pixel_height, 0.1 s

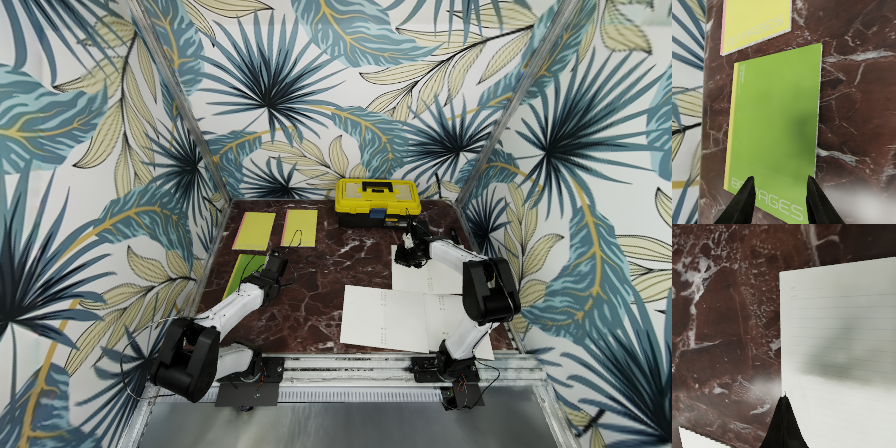R 252 864 506, -30 91 29, 93 34 -13, 0. L -266 836 408, -42 75 51, 87 50 -2, 39. Camera 906, 1 78 63, 100 -1 0

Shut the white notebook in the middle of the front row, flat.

R403270055494496502501 L275282077489502489509
